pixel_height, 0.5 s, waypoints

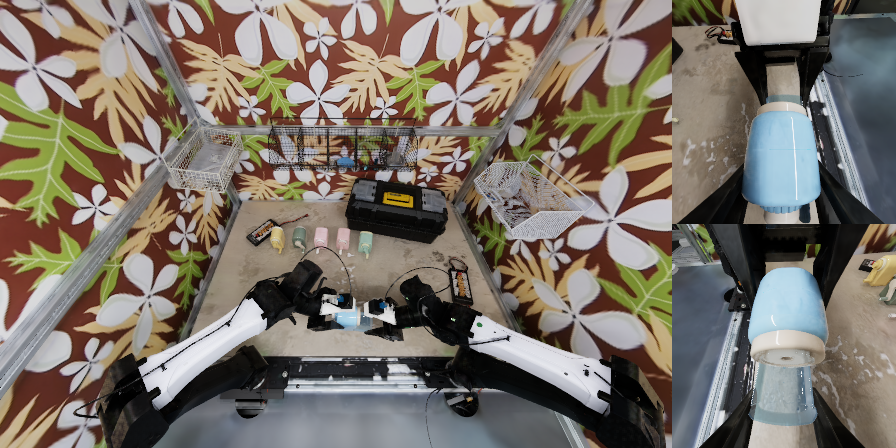R 97 666 161, -81 58 1, 5 5 100, 53. L 14 639 173, 74 67 -7, -8 -2 -100, 57. Camera 795, 0 78 63, 100 0 0

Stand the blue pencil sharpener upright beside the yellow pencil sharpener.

R364321131503499500459 L341316156500500500459
